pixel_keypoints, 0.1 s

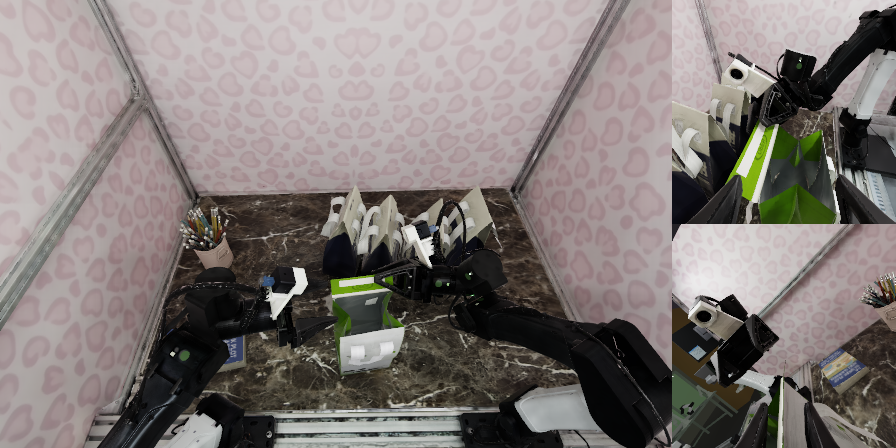R 84 104 666, -99 -6 -11, -10 -12 99, 23. L -19 137 596, 96 -12 26, 26 75 -61, 68. Camera 879, -2 -63 -77

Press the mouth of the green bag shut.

R601583500546585493540574506 L403654506480681499468598521
